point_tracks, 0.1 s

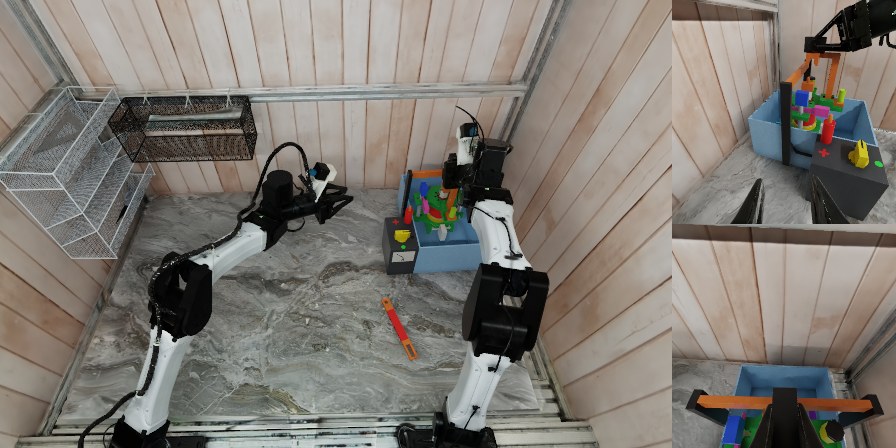R 295 -154 918, -6 -46 88, 100 -8 2, 16. L 24 -75 939, 91 -25 32, 40 71 -58, 32. Camera 903, -3 -63 -78
0: (472.2, 179.7, 0.812)
1: (446.7, 163.3, 0.918)
2: (460.8, 162.1, 0.919)
10: (301.2, 205.6, 0.901)
11: (349.7, 201.5, 0.924)
12: (341.3, 188.1, 0.954)

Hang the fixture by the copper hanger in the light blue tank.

0: (472.1, 178.2, 0.816)
1: (450.2, 161.7, 0.922)
2: (458.0, 161.1, 0.922)
10: (301.2, 205.5, 0.901)
11: (349.7, 201.6, 0.924)
12: (341.3, 188.0, 0.955)
